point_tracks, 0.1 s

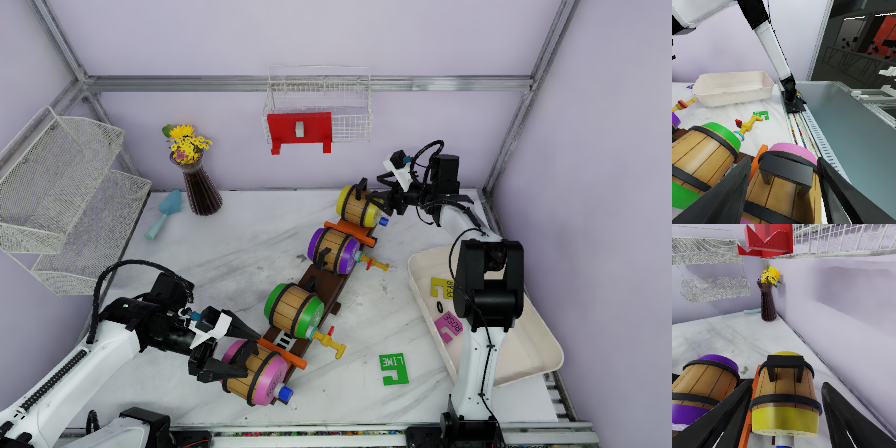R 102 -92 942, -86 -18 48, 46 -68 57, 68. L -164 240 678, 95 30 8, -16 70 -70, 68. Camera 884, 0 -64 -77
0: (421.3, 195.0, 0.885)
1: (368.9, 199.3, 0.917)
2: (382.5, 177.9, 0.967)
10: (183.3, 336.3, 0.668)
11: (239.1, 377.5, 0.647)
12: (254.7, 332.5, 0.709)

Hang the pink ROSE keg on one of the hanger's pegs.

0: (421.3, 195.0, 0.885)
1: (368.9, 199.4, 0.917)
2: (382.5, 177.8, 0.968)
10: (183.4, 336.2, 0.668)
11: (239.5, 376.5, 0.649)
12: (254.5, 333.3, 0.707)
